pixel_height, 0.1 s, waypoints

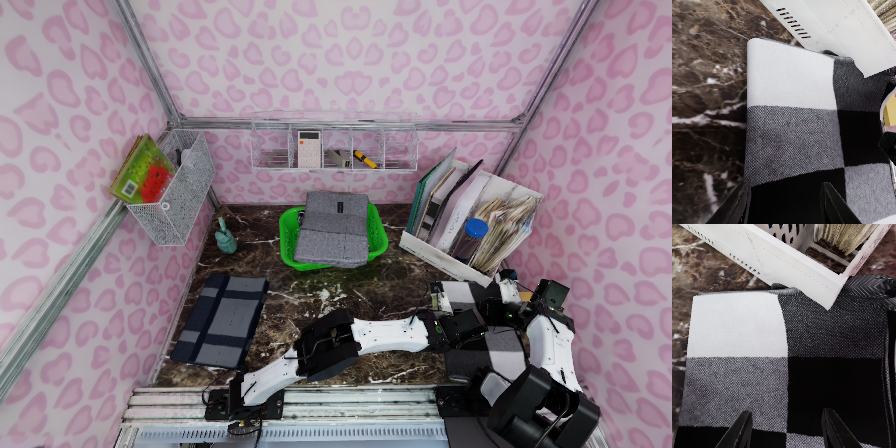R 451 792 351, -8 82 57, 99 12 -2, 45. L 328 805 328, 45 69 57, 86 -50 -9, 46. Camera 882, 0 76 65, 100 1 0

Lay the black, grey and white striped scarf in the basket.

R489305098504497503501 L446322052501500506501
